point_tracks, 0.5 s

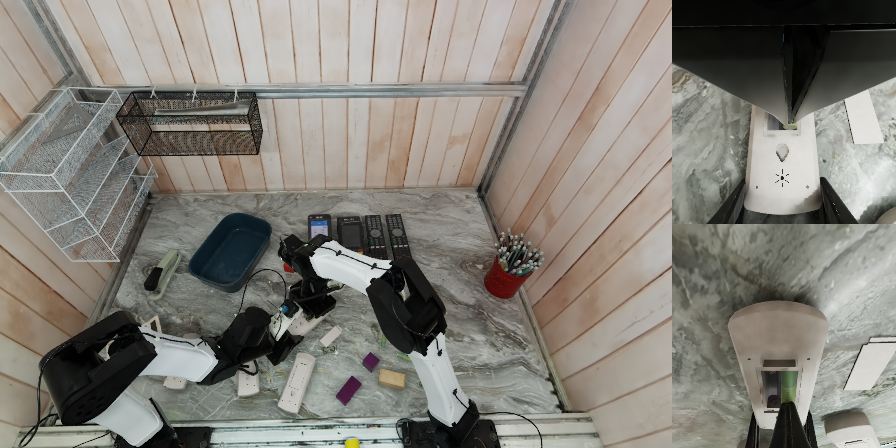R -65 232 920, -12 73 68, 68 56 -47, 0. L -109 273 915, 57 1 82, 68 56 -48, 48. Camera 891, -1 -64 -77
0: (314.1, 286.4, 0.838)
1: (307.7, 312.6, 0.924)
2: (312.9, 317.9, 0.915)
10: (257.2, 344.5, 0.817)
11: (301.4, 341.7, 0.899)
12: (284.7, 322.6, 0.931)

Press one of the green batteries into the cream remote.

0: (316.5, 293.7, 0.861)
1: (313.7, 321.0, 0.943)
2: (318.7, 326.0, 0.932)
10: (257.3, 344.4, 0.816)
11: (300.6, 340.5, 0.900)
12: (285.6, 323.4, 0.929)
